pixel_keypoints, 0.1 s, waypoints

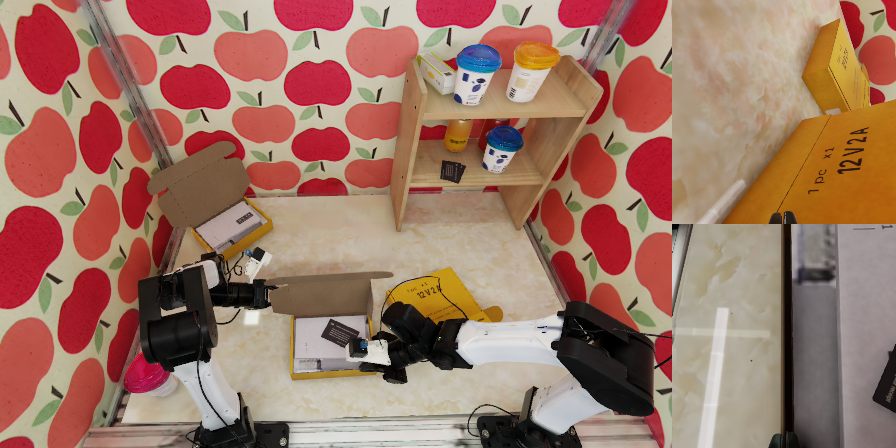R 67 330 812, -67 51 54, -6 -76 65, 3. L -129 180 887, 89 11 43, 45 -24 -86, 0. Camera 888, -1 -64 -77

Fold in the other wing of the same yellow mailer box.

R569689501529720503528709498 L392617472443616476441617477
